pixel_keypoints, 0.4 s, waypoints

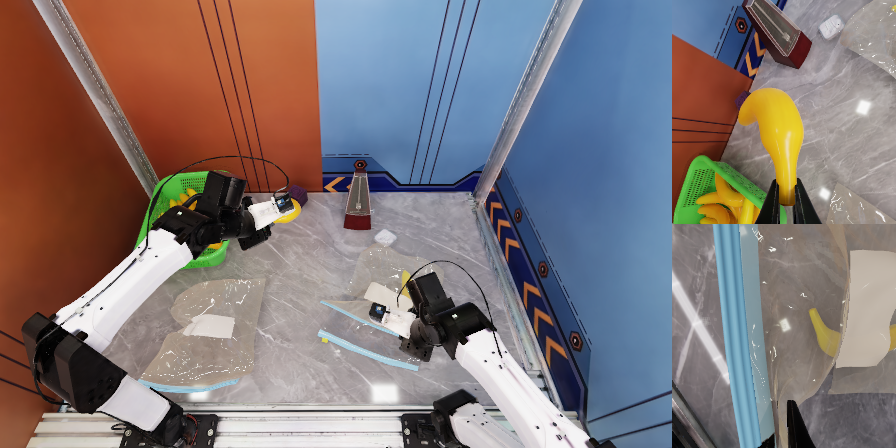R 162 259 783, -19 38 90, 40 -81 43, 7. L -159 -4 795, 37 -3 93, 40 91 -13, 10. Camera 880, 0 -65 -76

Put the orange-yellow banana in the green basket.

R592659500568673502571660498 L373466640405467625401458622
